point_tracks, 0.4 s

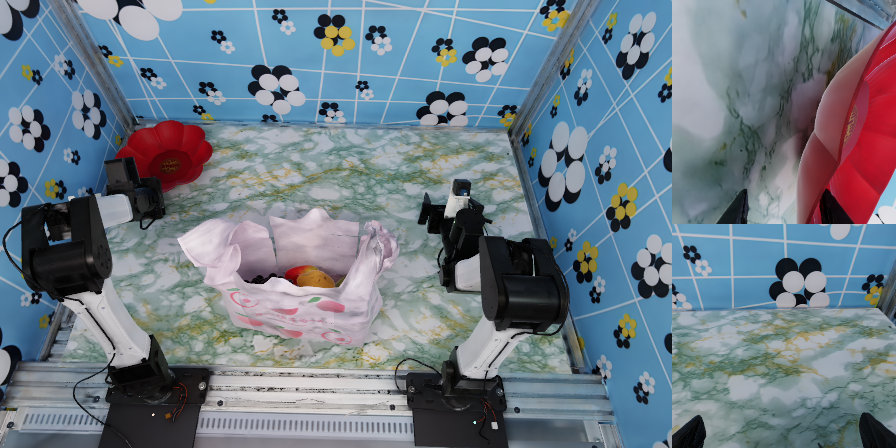R 266 -60 971, 4 -70 71, 100 5 -1, 92. L -465 -74 1044, -11 -18 98, -9 -98 -19, 43. Camera 900, 1 -52 -86
0: (454.6, 235.1, 0.886)
1: (423.1, 198.1, 0.972)
2: (469.6, 200.2, 0.971)
10: (139.9, 201.1, 0.927)
11: (155.0, 183.4, 1.038)
12: (159.1, 207.4, 1.050)

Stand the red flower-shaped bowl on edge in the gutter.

0: (454.6, 235.1, 0.886)
1: (423.1, 198.0, 0.972)
2: (469.6, 200.2, 0.971)
10: (139.6, 197.4, 0.925)
11: (155.6, 178.8, 1.035)
12: (159.7, 202.7, 1.048)
